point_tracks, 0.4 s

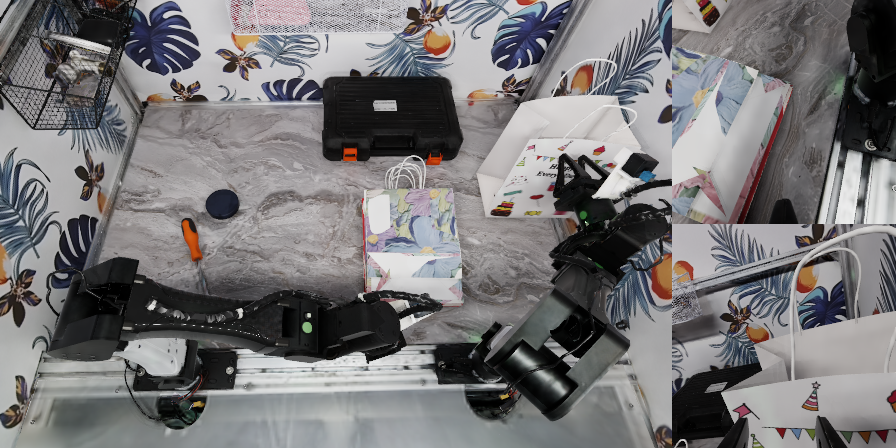R 440 -115 716, -9 -90 43, 96 3 26, 39. L 118 168 699, 69 0 72, 33 89 -32, 0. Camera 837, 0 -50 -87
0: (598.4, 219.9, 0.665)
1: (561.0, 160.7, 0.709)
2: (586.7, 163.2, 0.724)
10: (358.4, 330.4, 0.612)
11: (403.6, 322.7, 0.696)
12: (399.3, 312.0, 0.702)

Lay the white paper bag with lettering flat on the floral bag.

0: (607.2, 212.5, 0.651)
1: (573.5, 149.2, 0.686)
2: (600.0, 152.3, 0.702)
10: (358.3, 329.5, 0.613)
11: (403.3, 321.4, 0.697)
12: (398.9, 310.8, 0.703)
